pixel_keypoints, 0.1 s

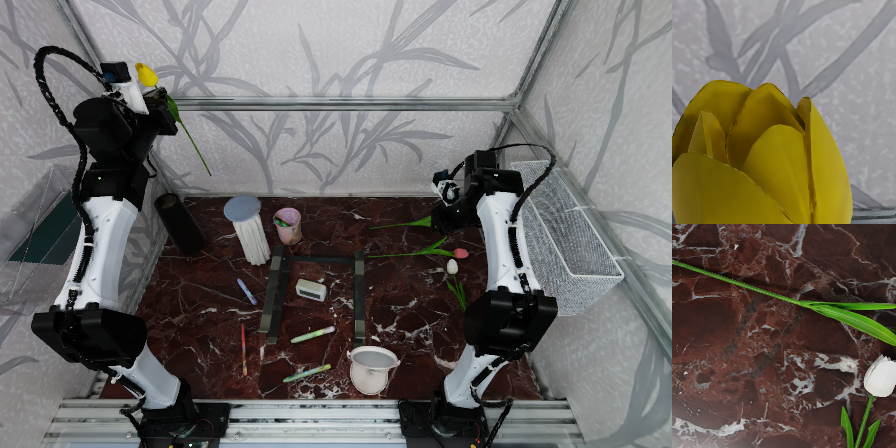R 272 6 805, -13 31 94, 95 -22 21, 48. L -367 -274 665, 9 -85 52, 99 5 -9, 1. Camera 885, 0 -64 -77

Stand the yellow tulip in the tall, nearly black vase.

R644484520616521521646515496 L287383499306325510298326506
